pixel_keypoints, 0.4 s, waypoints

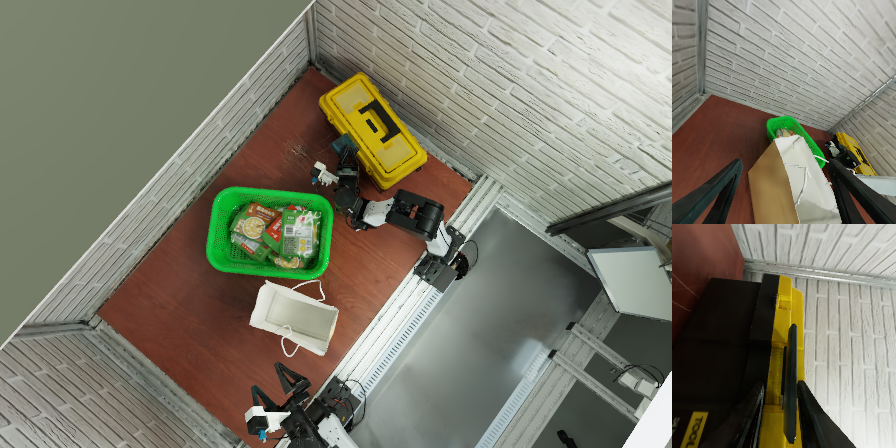R 42 -220 1355, 9 -98 18, -10 -19 -98, 33. L -155 354 1004, -60 -72 34, 63 -69 -36, 88. Camera 1443, 0 -17 -98

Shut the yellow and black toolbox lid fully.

R511449497514398500513387493 L462800500
